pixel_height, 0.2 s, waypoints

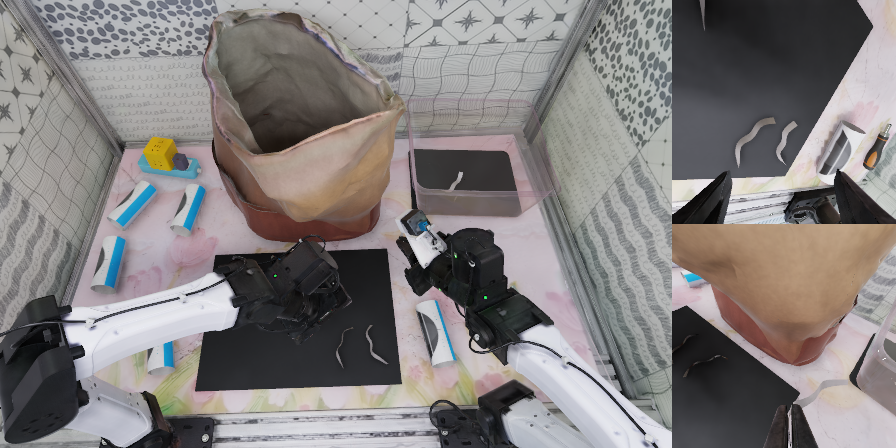R 106 654 378, -51 43 75, 78 -14 61, 2. L -31 733 280, 42 88 20, 75 -46 47, 74. Camera 850, -2 84 54, 100 3 0

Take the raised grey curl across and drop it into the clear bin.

R428208220497527503498 L351315111502506509501
